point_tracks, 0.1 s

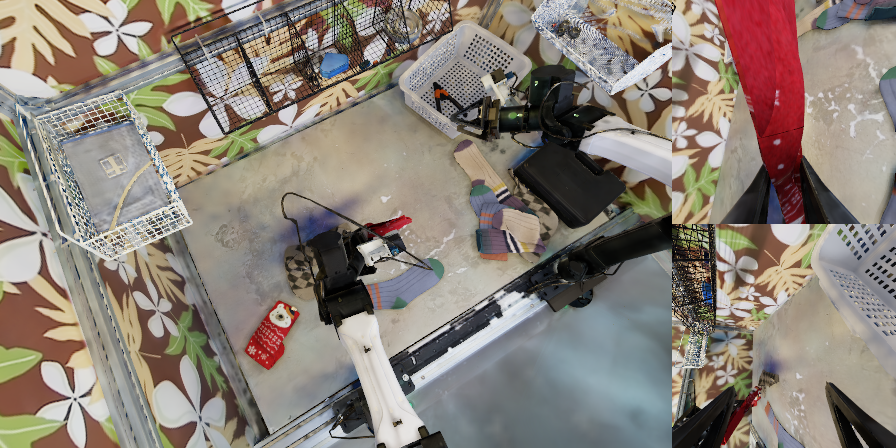R 302 -246 755, -85 -9 52, 52 0 85, 90. L 70 25 723, 39 -51 77, 47 83 31, 30. Camera 856, 0 -28 -96
0: (516.4, 119.2, 0.693)
1: (455.5, 116.4, 0.708)
2: (463.6, 129.2, 0.802)
10: (347.4, 266.5, 0.631)
11: (370.4, 243.5, 0.731)
12: (361.1, 226.1, 0.715)

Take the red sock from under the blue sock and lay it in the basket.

0: (511.8, 138.9, 0.689)
1: (458.6, 135.5, 0.661)
2: (451.4, 151.5, 0.771)
10: (354.1, 252.2, 0.645)
11: (381.6, 219.5, 0.716)
12: (379.9, 212.8, 0.704)
